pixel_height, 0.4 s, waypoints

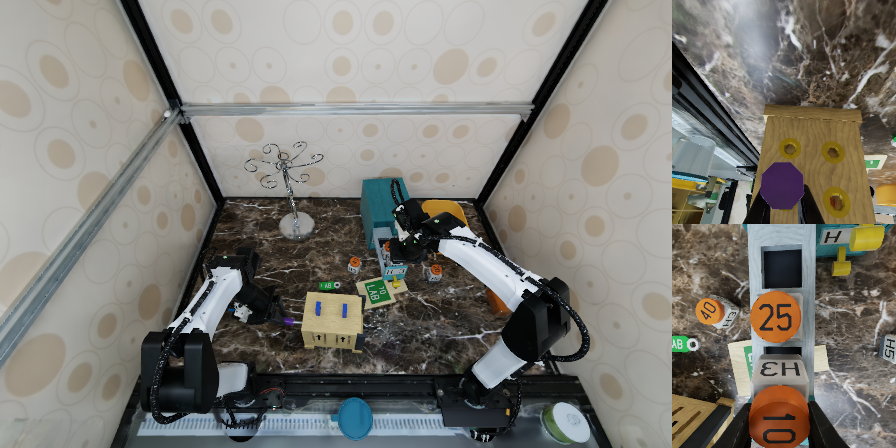R 191 703 464, -14 94 31, 99 12 8, 36. L -147 763 299, 51 85 -13, 10 10 99, 17. Camera 883, 0 76 65, 100 -1 0

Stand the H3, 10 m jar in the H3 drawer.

R396256172500498499489 L282319119500500500483
